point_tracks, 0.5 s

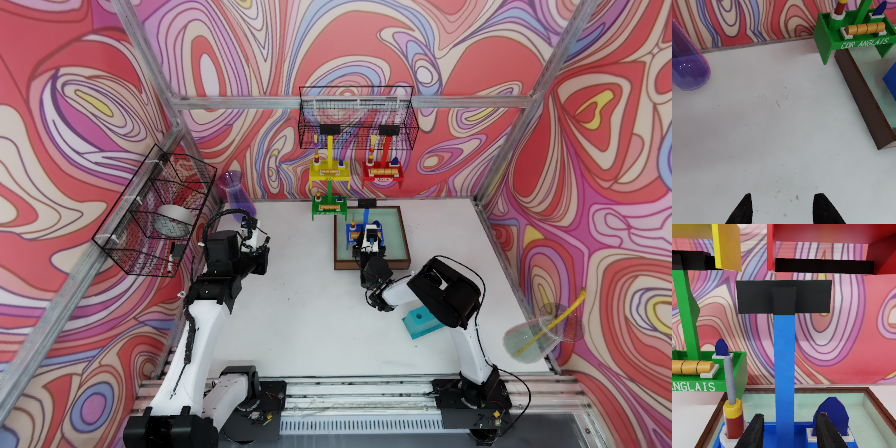R 104 18 914, 2 -86 51, 100 1 -1, 30. L -215 73 787, 15 -25 96, 98 13 -12, 32. Camera 885, -1 -64 -77
0: (368.9, 263.1, 0.853)
1: (359.8, 229.4, 0.915)
2: (374.9, 229.6, 0.914)
10: (240.5, 266.5, 0.672)
11: (269.4, 250.8, 0.783)
12: (251.9, 248.3, 0.790)

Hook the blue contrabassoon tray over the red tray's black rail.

0: (368.4, 261.9, 0.859)
1: (358.7, 228.3, 0.919)
2: (373.7, 228.2, 0.919)
10: (240.6, 266.4, 0.672)
11: (269.5, 250.8, 0.783)
12: (252.0, 248.3, 0.789)
